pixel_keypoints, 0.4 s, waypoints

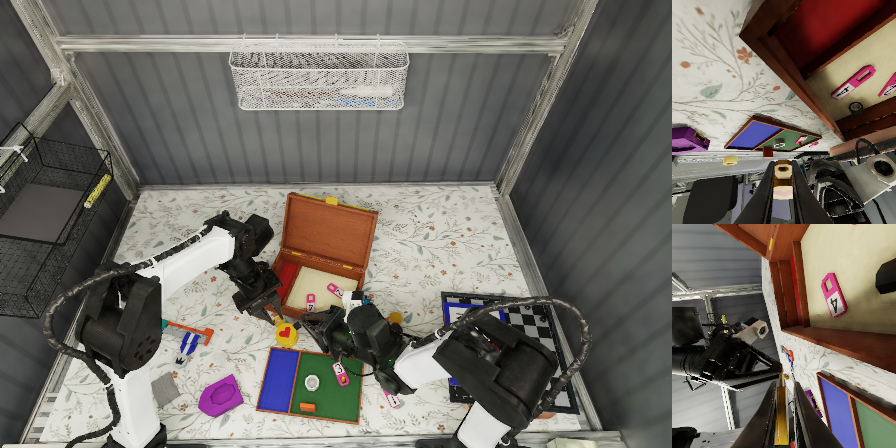R -63 212 849, -79 -18 58, 23 79 56, 20. L -134 206 857, 39 79 47, 81 -54 24, 19. Camera 882, 0 -63 -77

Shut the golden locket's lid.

R525678480474642475479658477 L413579502443633502435641507
